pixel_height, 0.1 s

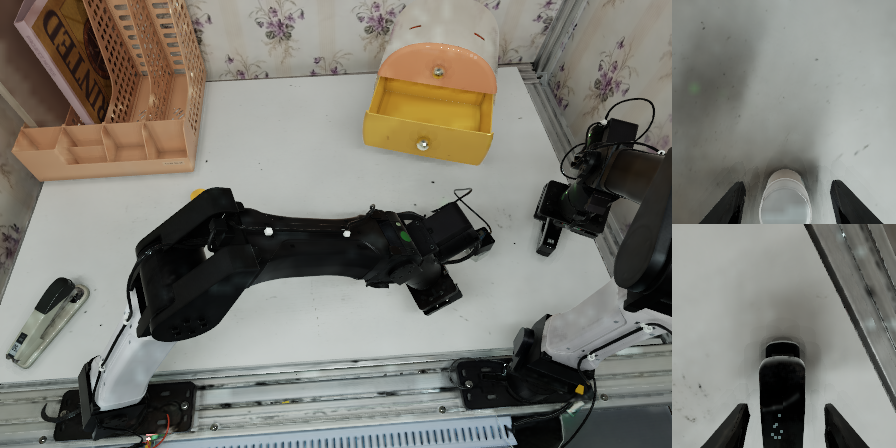R 406 678 425, 14 95 27, 91 -1 -42, 51. L 168 683 303, 44 88 19, 38 0 -92, 59. Camera 718, -1 85 53, 100 1 0

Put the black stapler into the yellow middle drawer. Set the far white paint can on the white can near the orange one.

R555224032498499502501 L431286024499498502501
